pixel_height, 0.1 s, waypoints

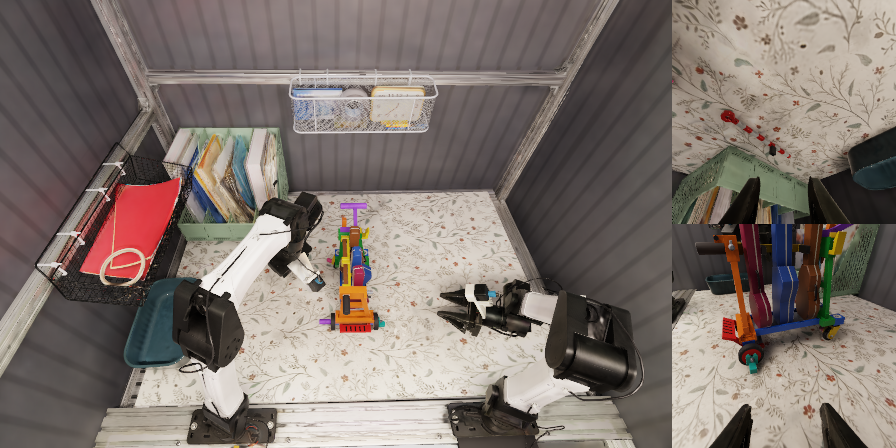R 282 786 359, -94 15 32, 32 0 95, 46. L -133 720 435, -21 97 14, -67 -4 -74, 32. Camera 894, 0 78 63, 100 0 0

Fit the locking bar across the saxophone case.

R444305108500500501500 L279261145489482477499
